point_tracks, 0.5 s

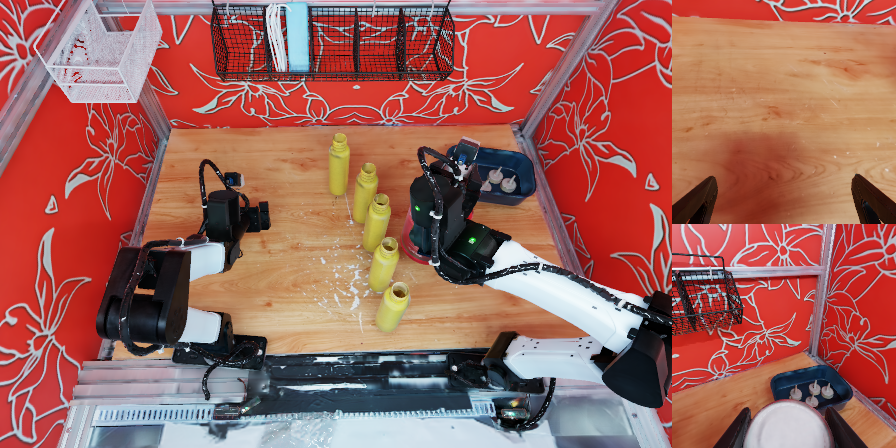R 233 -110 698, 46 -72 52, 89 40 -23, 46. L -227 -47 953, 5 -44 90, 100 -1 -6, 95. Camera 871, 1 -51 -86
0: (439.5, 210.1, 0.636)
1: (442.7, 159.1, 0.706)
2: (476.8, 171.9, 0.690)
10: (233.6, 226.9, 0.846)
11: (269.5, 205.6, 0.950)
12: (225.8, 206.2, 0.957)

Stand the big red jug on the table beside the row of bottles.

0: (440.2, 211.0, 0.636)
1: (457.0, 164.6, 0.700)
2: (468.8, 169.3, 0.694)
